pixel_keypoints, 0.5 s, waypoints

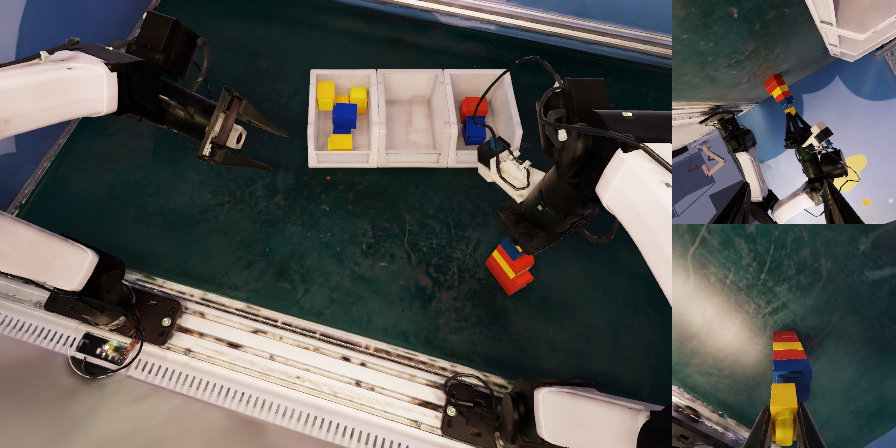R 255 14 619, 4 35 94, 86 -48 14, 15. L -92 -106 644, 90 36 26, 38 -92 -5, 49. Camera 699, -1 -44 -90

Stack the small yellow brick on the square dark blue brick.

R717461533677526523689516521 L353336500446353500426425500
